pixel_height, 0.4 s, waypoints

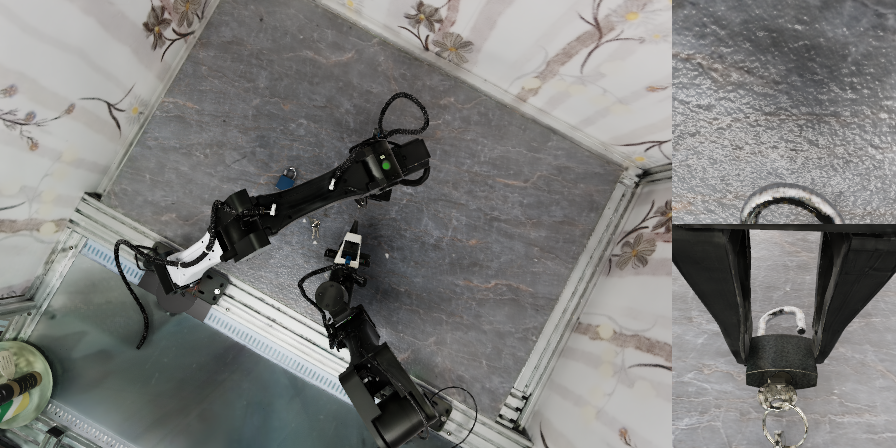R 50 849 37, 24 19 95, 97 -2 -24, 0. L 74 853 128, -1 100 0, 97 1 -24, 31. Camera 920, 1 100 5, 100 -1 0

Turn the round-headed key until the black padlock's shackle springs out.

R352214070474467501500 L349167039490458500488
